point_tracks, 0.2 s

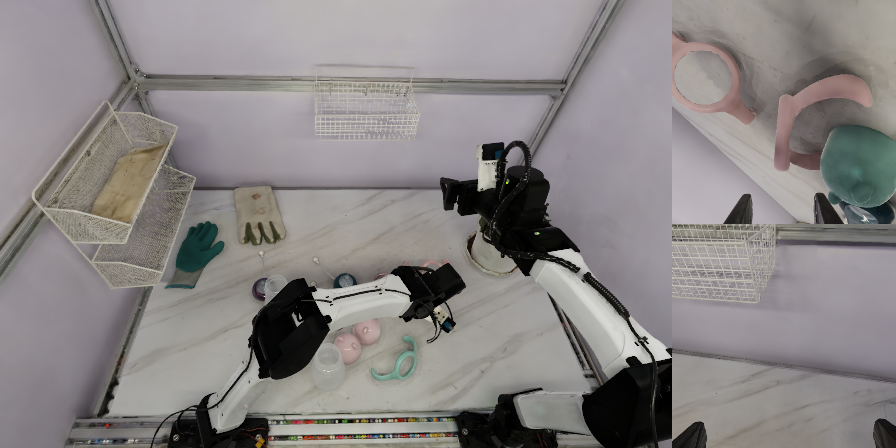R 284 -97 783, -20 -54 81, 98 -14 15, 93. L 177 164 878, 7 4 100, -64 77 1, 33. Camera 870, 2 -65 -76
0: (495.2, 207.7, 0.685)
1: (440.4, 183.3, 0.775)
2: (487.8, 177.0, 0.791)
10: (414.7, 298.3, 0.758)
11: (400.6, 298.2, 0.878)
12: (414.3, 282.0, 0.878)

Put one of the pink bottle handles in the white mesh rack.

0: (495.1, 207.7, 0.685)
1: (440.4, 183.3, 0.775)
2: (487.8, 177.0, 0.791)
10: (417.2, 302.2, 0.761)
11: (400.6, 301.0, 0.881)
12: (415.1, 285.8, 0.881)
